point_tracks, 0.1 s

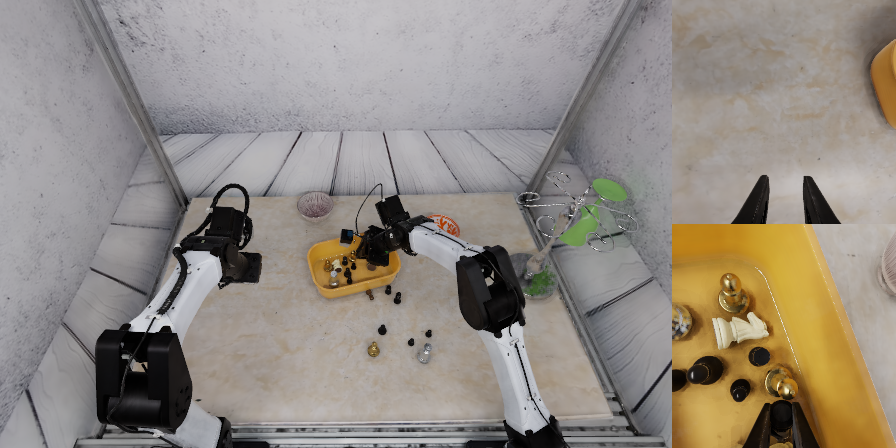R 70 84 1047, -53 32 79, 9 -90 42, 17. L -214 118 885, 4 28 96, 100 5 -5, 23. Camera 887, -1 -66 -76
0: (387.4, 241.8, 0.952)
1: (360.2, 259.6, 1.039)
2: (360.9, 247.4, 1.054)
10: (232.1, 263.9, 0.770)
11: (256.3, 273.1, 0.884)
12: (238.6, 272.1, 0.887)

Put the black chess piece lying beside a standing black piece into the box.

0: (387.1, 241.4, 0.952)
1: (360.2, 256.6, 1.042)
2: (360.6, 250.1, 1.050)
10: (232.1, 264.0, 0.770)
11: (256.4, 273.1, 0.884)
12: (238.5, 272.0, 0.887)
